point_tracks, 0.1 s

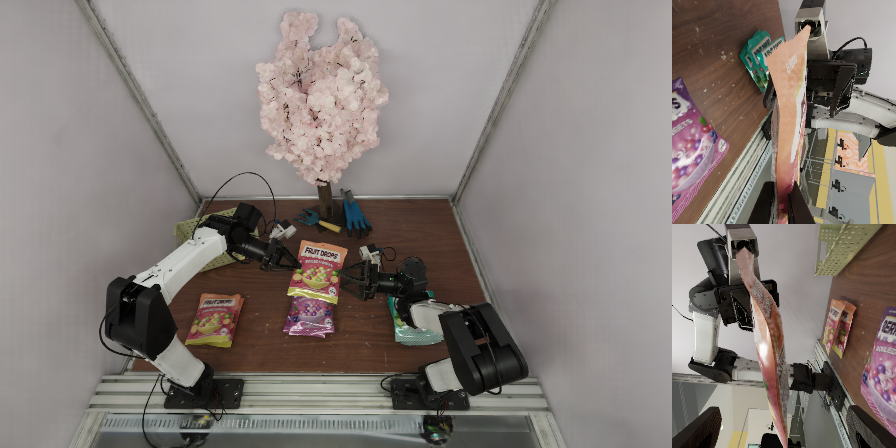R 21 153 751, -99 -7 8, 2 57 82, 86. L -109 116 746, 90 41 17, 35 -42 -84, 10. Camera 871, -2 -65 -76
0: (387.3, 283.3, 0.742)
1: (343.5, 271.1, 0.708)
2: (343.4, 286.7, 0.794)
10: (254.7, 249.0, 0.726)
11: (297.4, 264.7, 0.734)
12: (295.0, 267.7, 0.759)

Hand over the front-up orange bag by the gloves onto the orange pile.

0: (380.6, 281.3, 0.740)
1: (337.0, 269.4, 0.717)
2: (336.9, 280.6, 0.783)
10: (254.7, 249.0, 0.726)
11: (297.0, 265.2, 0.738)
12: (295.4, 267.3, 0.755)
